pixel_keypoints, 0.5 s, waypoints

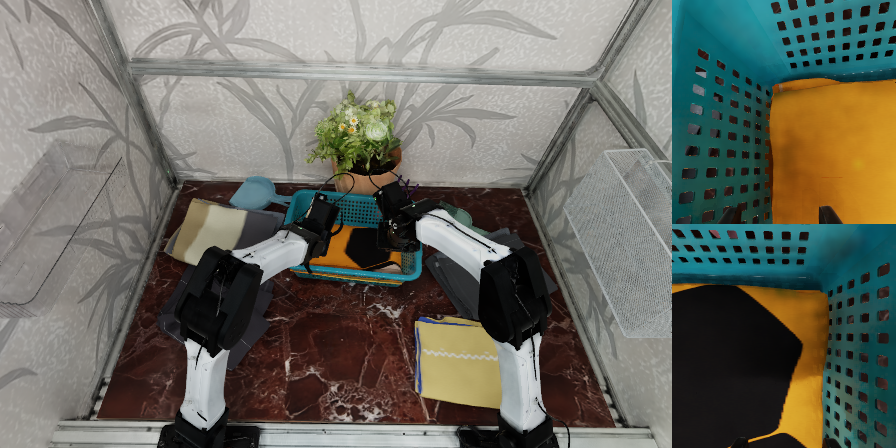R 153 49 996, 2 24 97, 100 8 -4, 37. L -77 31 1008, -14 -8 99, 95 26 15, 37. Camera 891, 2 -62 -78

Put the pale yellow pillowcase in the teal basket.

R582505410560522421587525420 L484530411493525422468516421
